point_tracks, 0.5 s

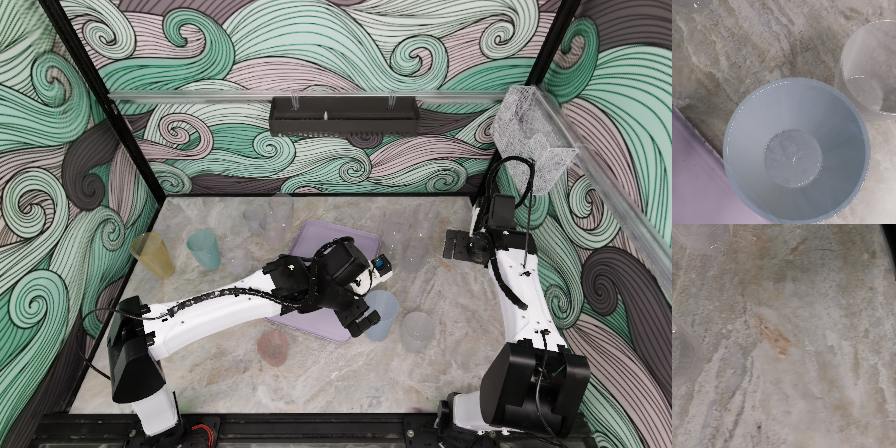R 326 63 831, 13 11 99, 98 15 -14, 96. L 60 170 743, 53 31 79, 47 67 -58, 96. Camera 877, -1 -65 -76
0: (484.0, 247.9, 0.712)
1: (445.0, 245.8, 0.839)
2: (493.9, 253.5, 0.822)
10: (333.8, 293.9, 0.648)
11: (377.5, 324.0, 0.710)
12: (350.2, 281.5, 0.776)

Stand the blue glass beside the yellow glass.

0: (484.0, 247.9, 0.712)
1: (444.8, 245.8, 0.839)
2: (494.2, 253.5, 0.822)
10: (348.3, 304.1, 0.703)
11: (387.0, 331.8, 0.765)
12: (360.3, 291.4, 0.832)
